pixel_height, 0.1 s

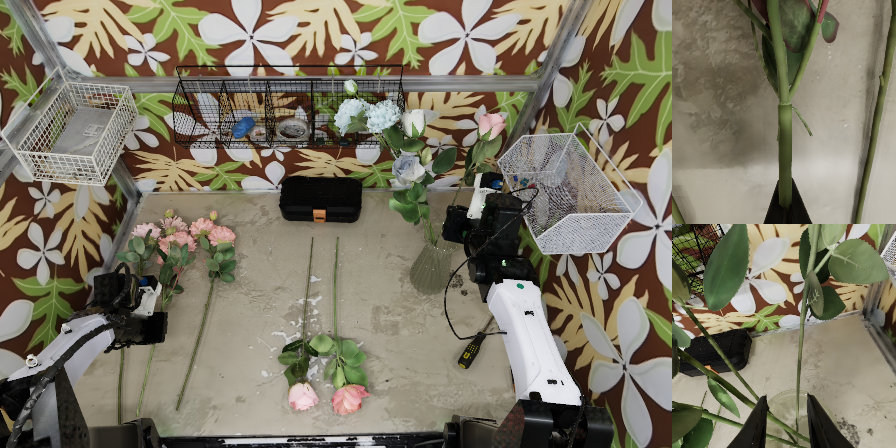R 259 613 518, -6 43 90, 97 25 -6, 30. L -415 851 354, 5 94 35, 100 -6 2, 2. Camera 899, 0 78 62, 100 0 0

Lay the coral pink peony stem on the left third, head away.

R460208281500504499499 L161330029502502502499
